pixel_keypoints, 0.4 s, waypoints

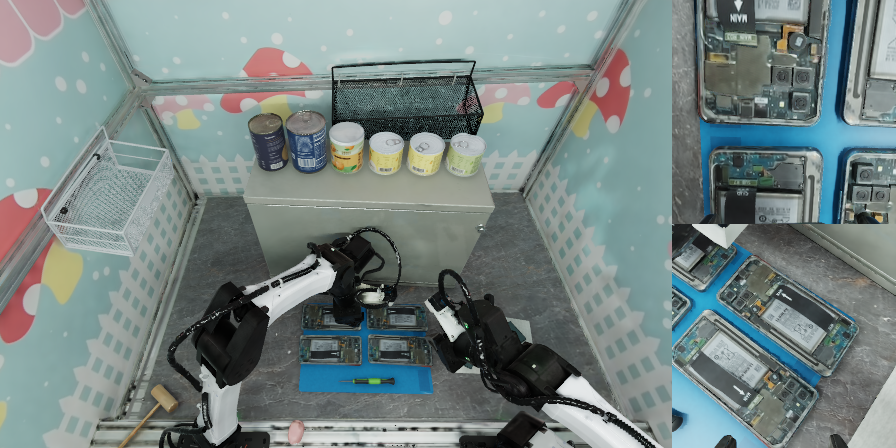R 220 240 769, -34 5 94, 83 -45 33, 41. L 47 222 892, 25 61 75, -2 78 -63, 57. Camera 908, -3 -62 -78

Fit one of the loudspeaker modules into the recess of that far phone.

R640687500591674501610654498 L512596537524647537523609530
